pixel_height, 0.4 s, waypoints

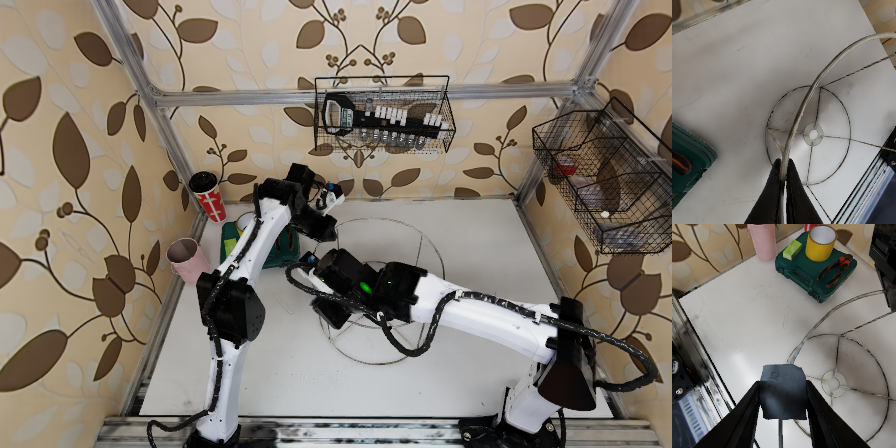R -53 656 353, -50 78 38, 61 1 79, 44. L -40 686 556, 50 85 18, 72 -28 -63, 4. Camera 879, -3 75 66, 100 4 0

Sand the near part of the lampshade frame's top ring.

R353325212493451483456 L331235195503500500496
